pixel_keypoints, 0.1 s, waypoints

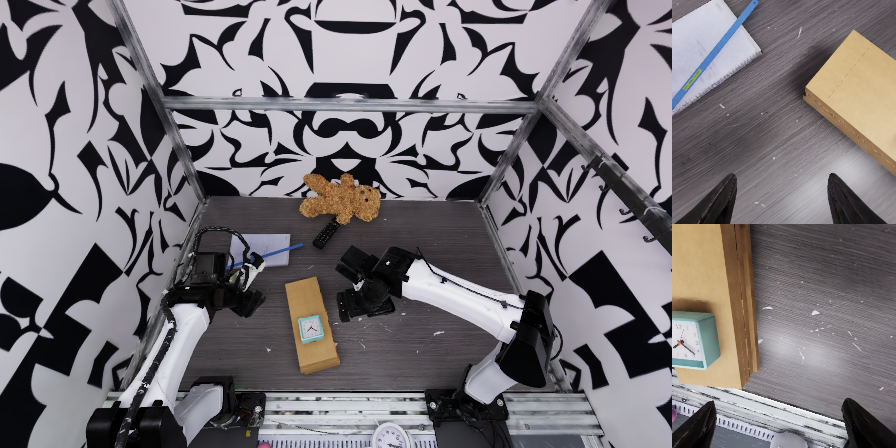R 58 225 759, -20 58 79, 95 -8 30, 88. L -227 190 816, 29 17 94, 83 44 -34, 66. Camera 885, 3 -64 -77

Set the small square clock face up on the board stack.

R543601488509633489544623491 L390607500430618497405590502
